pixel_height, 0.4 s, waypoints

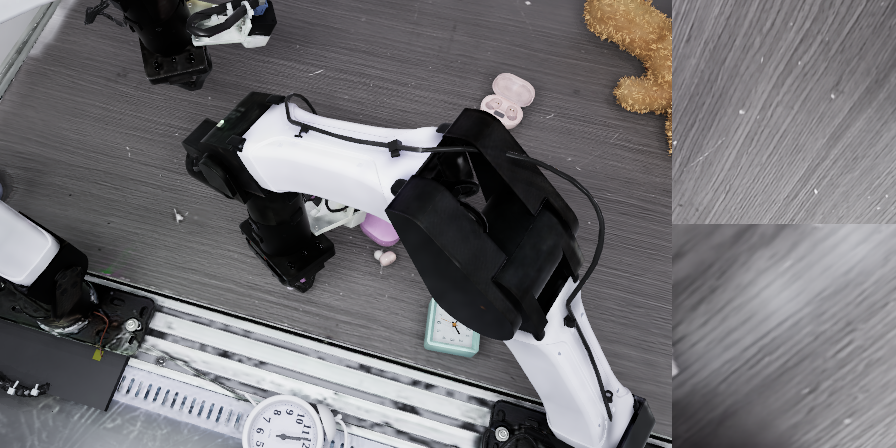R -44 687 228, 13 96 -24, 62 -27 -74, 19. L -177 579 457, 2 98 19, 23 18 -96, 34. Camera 703, 0 92 40, 100 0 0

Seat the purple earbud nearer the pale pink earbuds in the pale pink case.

R309268045494492509497 L190070124500500500499
